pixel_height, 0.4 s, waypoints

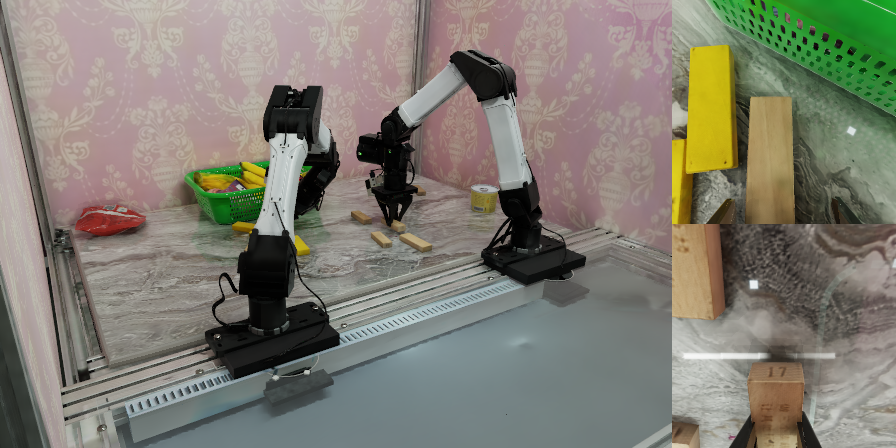R 143 466 1248, -1 100 1, 87 0 49, 24. L -135 460 1253, -57 75 33, 47 -2 88, 52. Camera 492, 0 36 93, 100 1 0

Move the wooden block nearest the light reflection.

R393224017500499499488 L283225016497501499499
